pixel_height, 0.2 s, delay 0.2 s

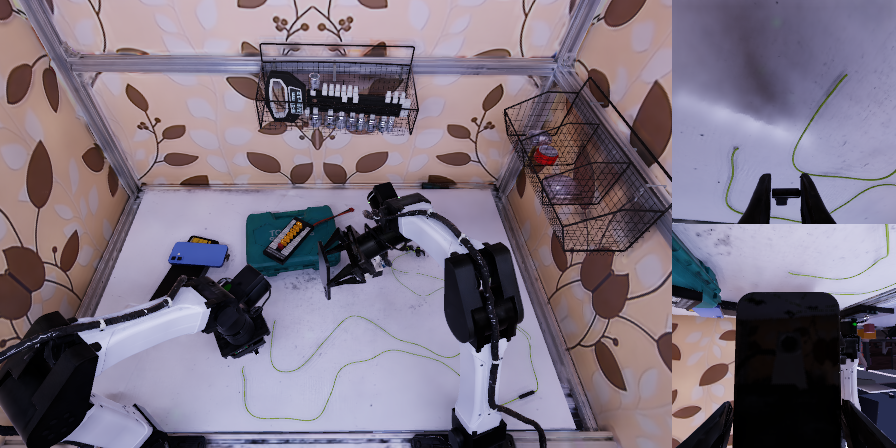R -12 719 477, -84 49 -23, 27 0 -96, 71. L -173 830 349, 15 99 9, 87 -17 46, 18. Camera 895, 0 77 64, 100 -1 0

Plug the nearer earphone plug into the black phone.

R329267176500500500479 L264319133534539459485
